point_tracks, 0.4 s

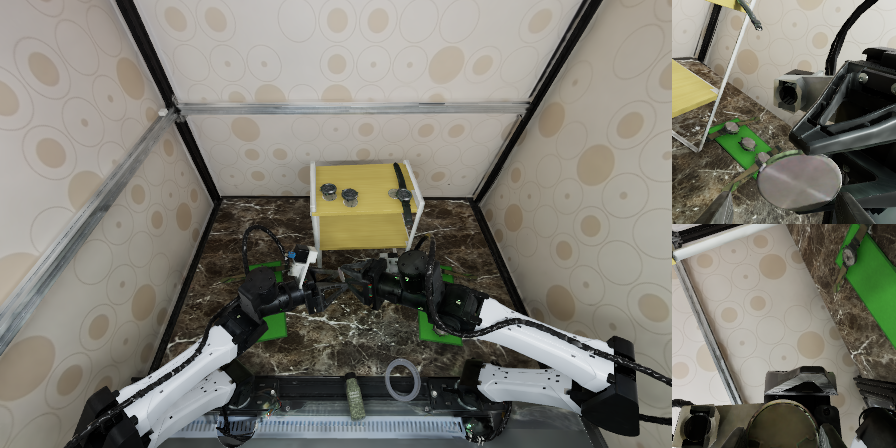R 27 121 647, -83 -13 54, 14 89 43, 39. L 4 136 661, 93 -23 27, 34 34 -88, 56. Camera 876, 1 -64 -77
0: (395.5, 288.7, 0.582)
1: (345.8, 265.1, 0.635)
2: (348.7, 285.2, 0.660)
10: (288.7, 295.6, 0.628)
11: (343.3, 289.2, 0.627)
12: (332.5, 272.7, 0.694)

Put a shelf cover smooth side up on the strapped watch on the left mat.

0: (395.5, 288.8, 0.583)
1: (345.9, 265.8, 0.636)
2: (348.7, 284.7, 0.659)
10: (288.8, 293.2, 0.622)
11: (343.2, 285.0, 0.622)
12: (333.5, 269.7, 0.680)
